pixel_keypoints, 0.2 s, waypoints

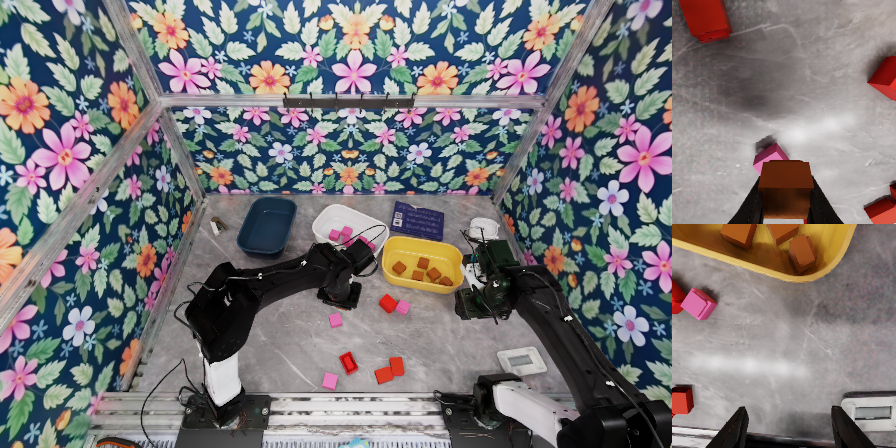R 335 212 785, -2 44 90, 100 -7 6, 60. L 17 214 860, 10 54 83, 95 19 -24, 31. Camera 875, 0 -65 -76

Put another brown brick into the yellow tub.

R656610500618628500649623500 L514579506523600514516596507
